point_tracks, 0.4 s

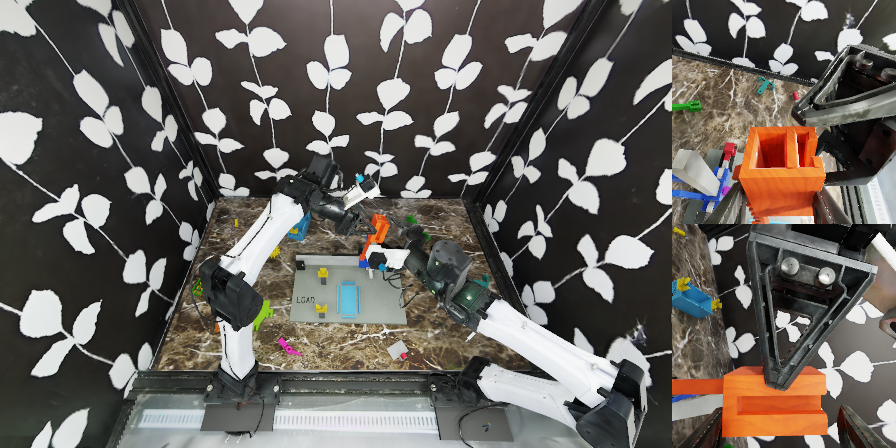R 128 22 690, -54 -58 61, 25 -80 -54, 70. L 88 5 700, 87 38 30, 4 56 -83, 42. Camera 883, 1 -63 -77
0: (420.7, 264.2, 0.616)
1: (380.3, 246.0, 0.714)
2: (392.7, 218.1, 0.666)
10: (329.2, 207.1, 0.663)
11: (372.1, 233.0, 0.674)
12: (368.6, 219.4, 0.725)

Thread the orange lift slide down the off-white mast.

0: (426.2, 270.9, 0.606)
1: (384.7, 251.8, 0.704)
2: (397.2, 223.9, 0.657)
10: (329.2, 207.1, 0.663)
11: (370.8, 228.2, 0.691)
12: (369.7, 223.8, 0.708)
